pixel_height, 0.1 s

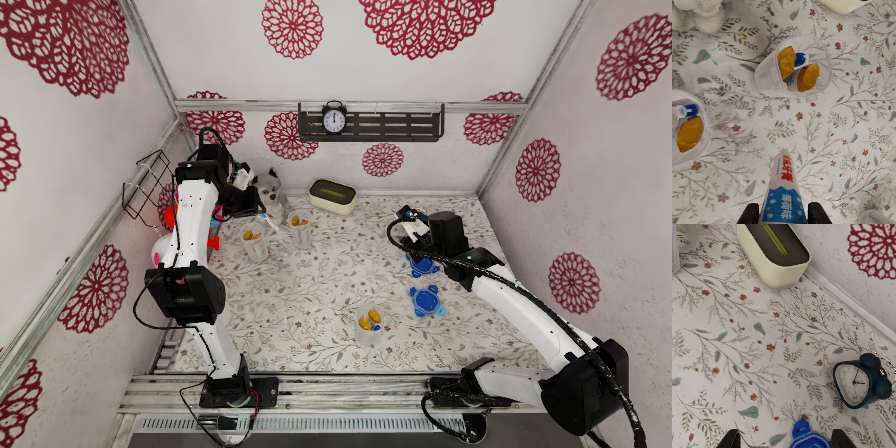R 202 628 484, -32 56 76, 77 -31 55, 41. L -222 594 544, 36 86 37, 93 -36 -6, 24. Camera 879, 0 77 64, 100 0 0

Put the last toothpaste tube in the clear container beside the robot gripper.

R436254242464538511501 L240212268500512539495
